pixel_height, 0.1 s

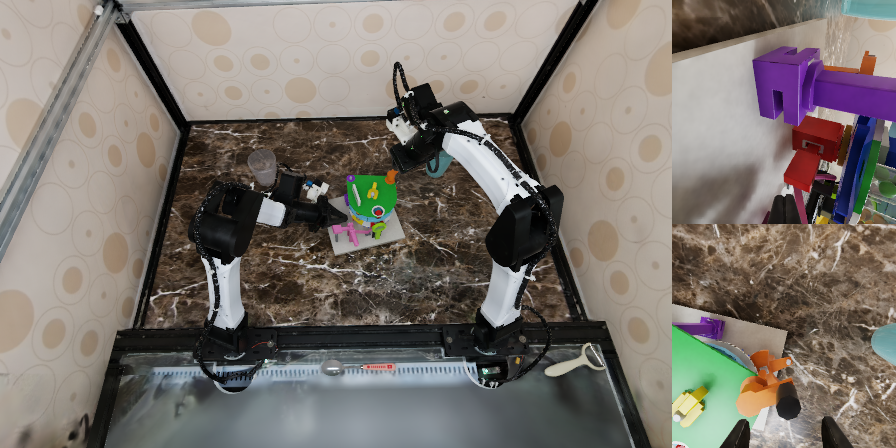R 157 726 565, -18 93 33, 88 0 48, 46. L 2 886 492, 89 44 8, 44 -90 6, 0. Camera 923, -2 88 47, 100 2 0

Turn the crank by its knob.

R400163178499500500499 L338219045499500499500
